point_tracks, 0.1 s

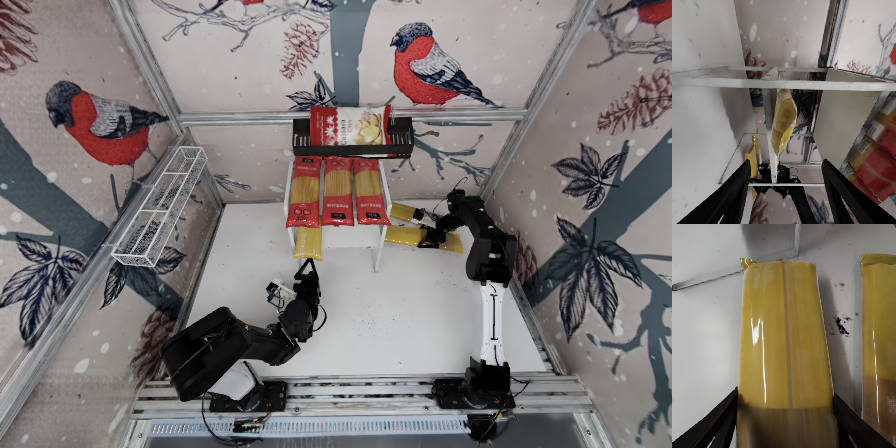R 331 53 1070, -55 45 71, 27 -70 66, 79. L -75 132 819, 7 -77 63, -3 -63 -77, 71. Camera 900, -1 -64 -77
0: (447.1, 223.9, 0.985)
1: (420.4, 247.5, 1.037)
2: (422.2, 228.6, 1.102)
10: (305.3, 307.5, 0.743)
11: (309.3, 260.5, 0.784)
12: (312.3, 276.0, 0.854)

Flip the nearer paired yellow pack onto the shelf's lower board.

0: (453.6, 215.3, 0.934)
1: (423.9, 233.8, 1.004)
2: (425.0, 221.5, 1.039)
10: (305.4, 314.5, 0.733)
11: (312.2, 266.7, 0.774)
12: (314.4, 282.3, 0.845)
